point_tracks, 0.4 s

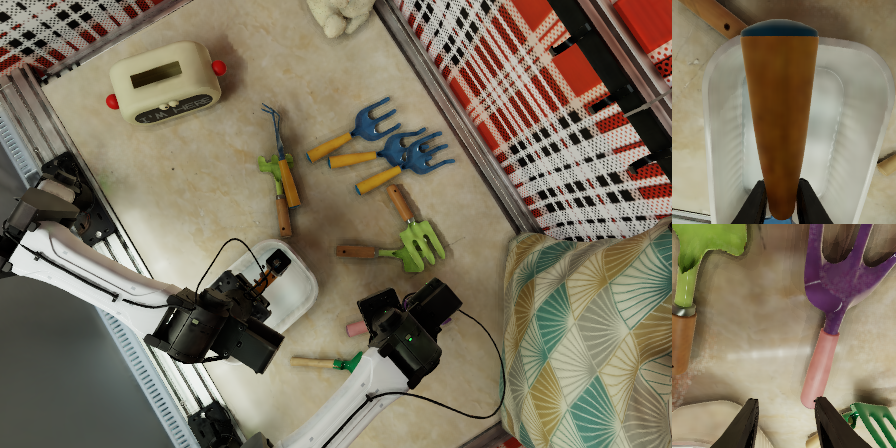R 78 167 803, -10 0 100, 38 92 3, 38. L -153 128 768, 12 -4 99, 71 70 -5, 18. Camera 892, 0 -6 -100
0: (391.7, 326.5, 0.684)
1: (371.4, 297.6, 0.802)
2: (382.9, 325.4, 0.804)
10: (227.8, 310.6, 0.649)
11: (259.5, 301.9, 0.767)
12: (244.9, 287.0, 0.769)

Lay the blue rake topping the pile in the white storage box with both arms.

0: (391.3, 337.2, 0.676)
1: (377.3, 308.3, 0.797)
2: (387.3, 337.9, 0.795)
10: (227.4, 310.2, 0.649)
11: (255.4, 297.7, 0.767)
12: (247.7, 289.9, 0.768)
